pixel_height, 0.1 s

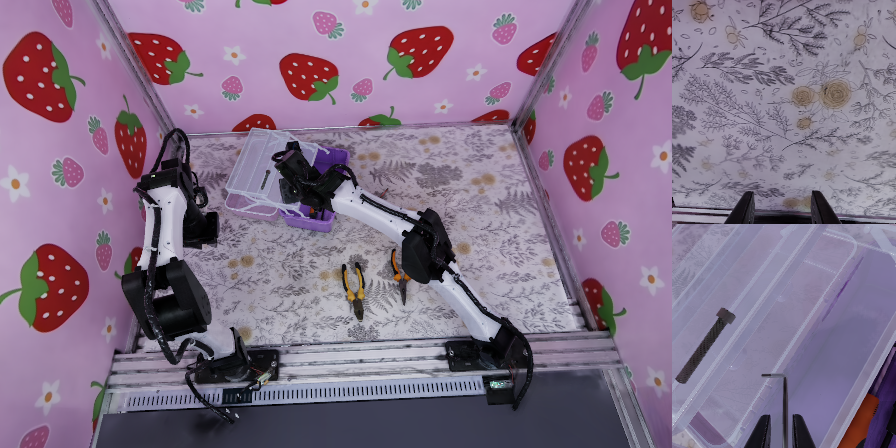R -140 840 601, -38 70 60, 91 20 36, 13. L -336 822 417, 0 100 -1, 99 0 13, 32. Camera 971, -2 87 49, 100 3 0

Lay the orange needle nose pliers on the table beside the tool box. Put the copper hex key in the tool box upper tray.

R300179190503502510501 L206243155499500500499
